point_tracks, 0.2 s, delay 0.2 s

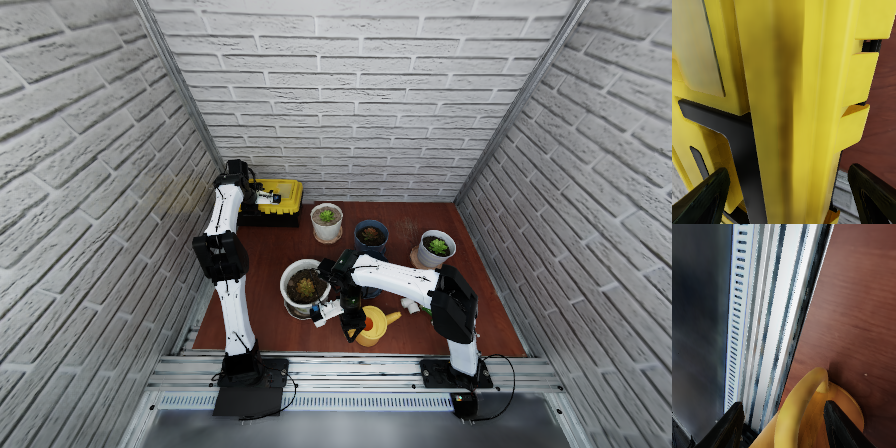R 37 321 637, -5 95 31, -22 -31 92, 60. L -329 -90 889, 0 14 99, -3 99 -14, 80. Camera 802, 1 -63 -78
0: (350.8, 296.5, 0.600)
1: (352.0, 340.7, 0.600)
2: (344.7, 320.0, 0.674)
10: (246.5, 195.1, 0.770)
11: (257.5, 214.5, 0.882)
12: (259.3, 191.3, 0.896)

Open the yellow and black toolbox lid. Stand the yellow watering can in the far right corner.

0: (351.4, 296.2, 0.597)
1: (352.1, 340.5, 0.598)
2: (344.7, 319.6, 0.671)
10: (246.5, 195.2, 0.770)
11: (257.5, 214.6, 0.882)
12: (259.3, 191.6, 0.896)
